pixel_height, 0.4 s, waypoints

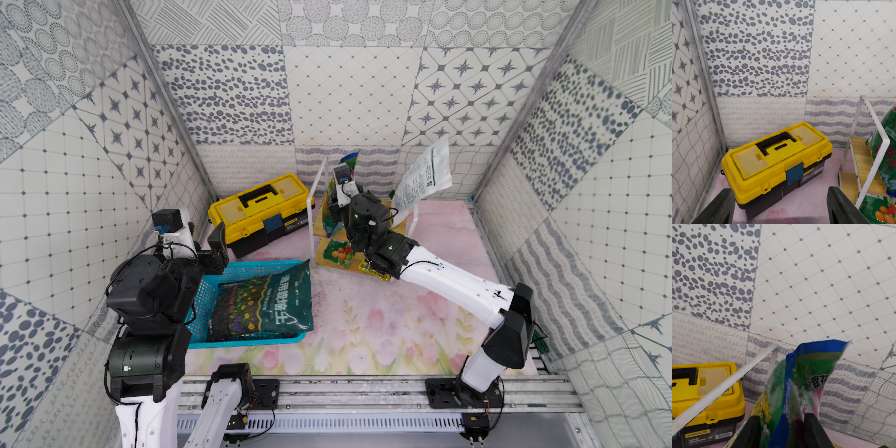R 25 471 515, -22 3 97, 95 -21 22, 26. L -252 428 336, 0 8 100, 100 -1 0, 60. Camera 878, 1 77 63, 100 -2 0

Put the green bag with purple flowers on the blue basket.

R346196434506473504474 L205228450500500500501
